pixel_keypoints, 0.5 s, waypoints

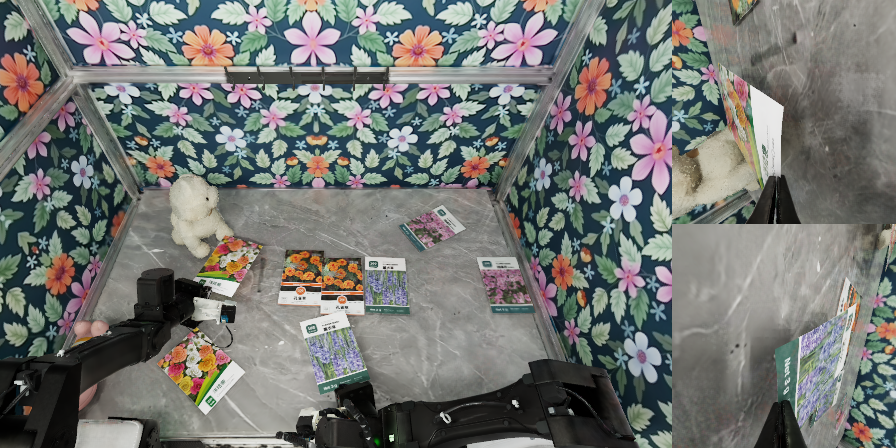R 16 336 780, -30 -10 95, -15 -98 -15, 3. L -309 160 921, 23 -18 96, -19 96 22, 3. Camera 885, 0 -63 -77

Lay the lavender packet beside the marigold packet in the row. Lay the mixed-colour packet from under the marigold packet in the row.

R589685602571655592571645594 L391658468407626474407617476
